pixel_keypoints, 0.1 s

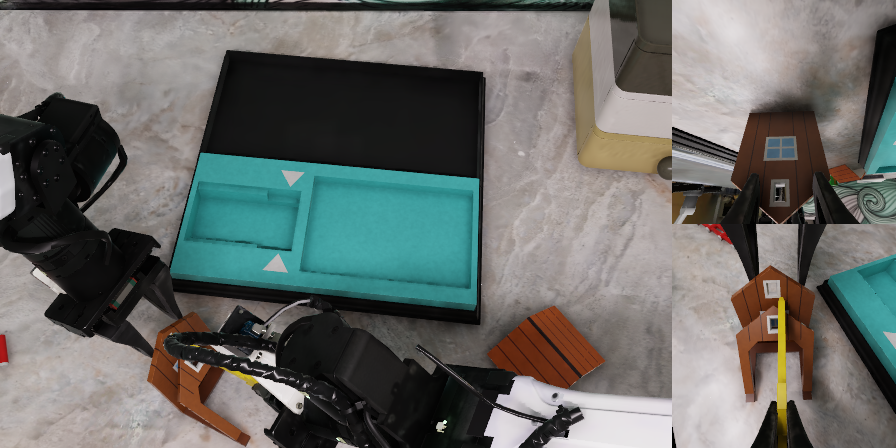R -64 151 660, -64 4 77, 48 -76 44, 6. L -171 101 682, 43 63 64, 48 -76 44, 36. Camera 731, -1 -50 -87

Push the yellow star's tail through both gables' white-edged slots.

R521772493428753495439725491 L253555496349632497318700500
